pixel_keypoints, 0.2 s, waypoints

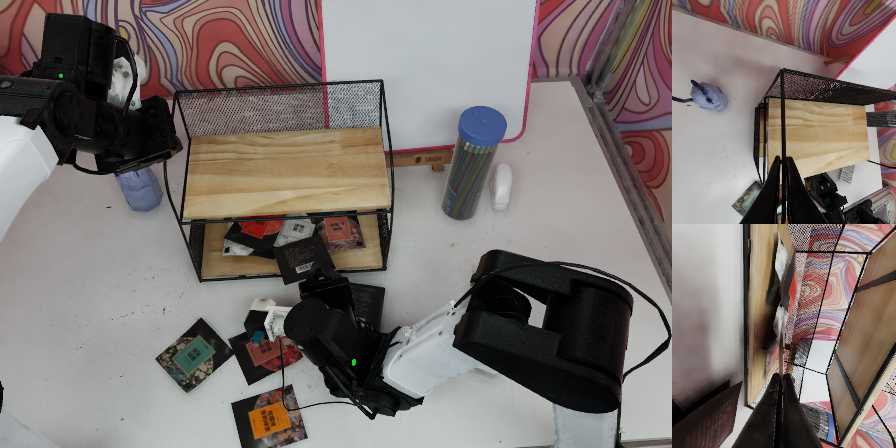R -23 68 831, -19 -60 77, -14 -76 -63, 4. L -214 -102 740, 29 1 96, 93 -26 -28, 4. Camera 790, -1 -57 -82

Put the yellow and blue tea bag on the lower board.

R490606534475527525472513528 L275362500343386501331392499
